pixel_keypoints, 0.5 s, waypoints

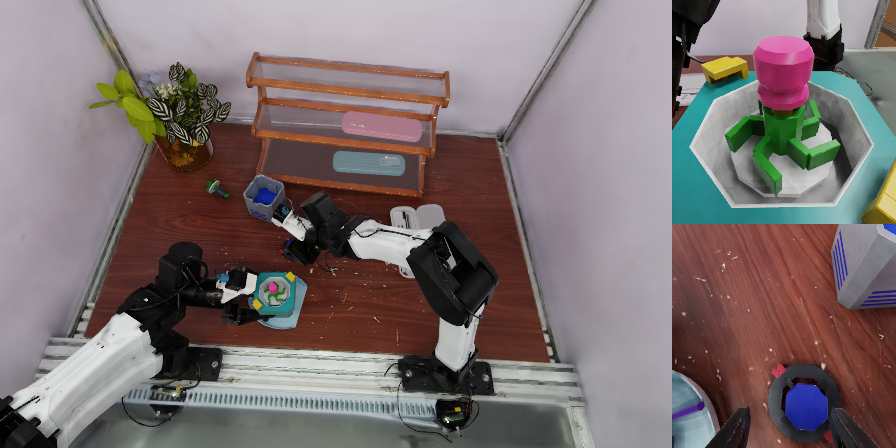R -106 50 921, -62 15 77, 46 -73 51, 49. L -134 155 749, 96 16 24, -3 88 -48, 58. Camera 883, 2 -51 -86

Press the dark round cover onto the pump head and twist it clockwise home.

R483518500447540499462504499 L374603499434628513436601488
